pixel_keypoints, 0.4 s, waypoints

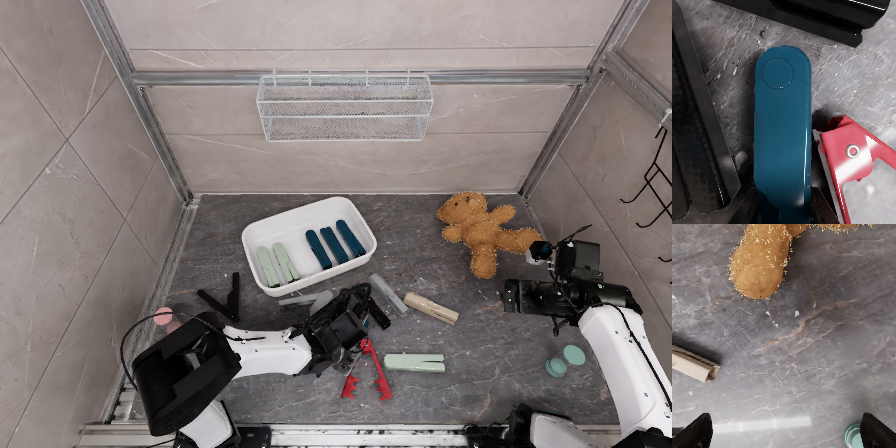R 421 164 786, 4 19 98, 100 6 -5, 91. L 23 304 860, 27 28 92, 81 45 -38, 28. Camera 879, -1 -64 -77

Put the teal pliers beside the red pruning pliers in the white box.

R718611500660607500715613500 L492650419512653436499643428
